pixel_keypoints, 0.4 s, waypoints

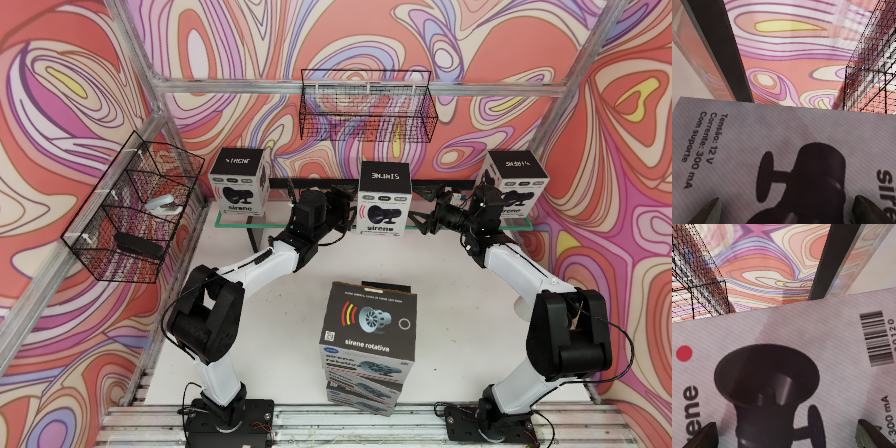R 200 -58 845, -77 -39 50, 0 80 61, 73. L 48 -69 862, 61 -50 61, 1 -77 -64, 69. Camera 881, 0 -66 -75

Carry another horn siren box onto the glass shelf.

R591470560549434538546472533 L500484538530432526527475531
